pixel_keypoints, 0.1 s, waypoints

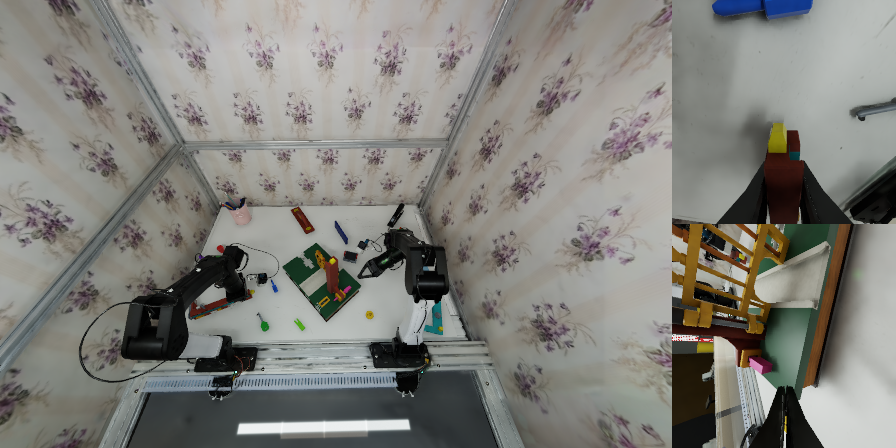R 100 209 862, -78 57 27, 35 5 93, 0. L -372 286 852, 0 66 75, 40 69 -61, 24. Camera 883, 0 -65 -76

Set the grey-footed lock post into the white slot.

R550554498524578499525577499 L395584491407608503407601486
